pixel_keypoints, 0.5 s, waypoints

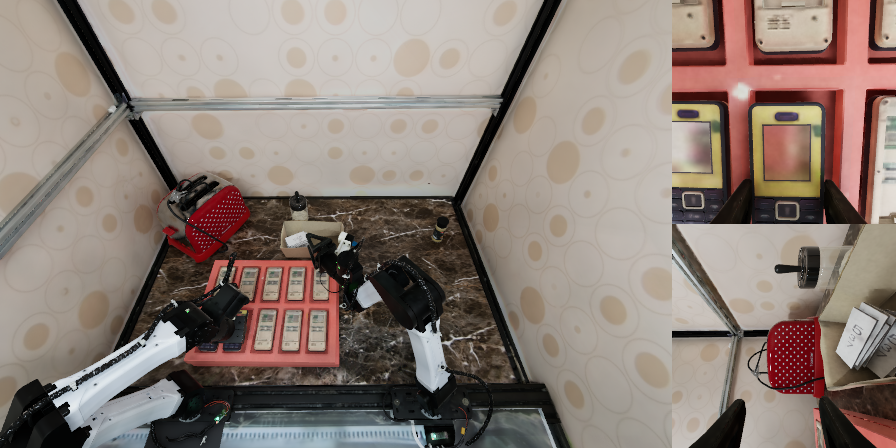R -79 57 926, -65 -58 49, 0 64 77, 56. L -282 293 815, -1 36 93, 100 2 0, 48. Camera 885, 0 -64 -77

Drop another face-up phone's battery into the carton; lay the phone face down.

R500564500474515496476538504 L386623458414631461393630464
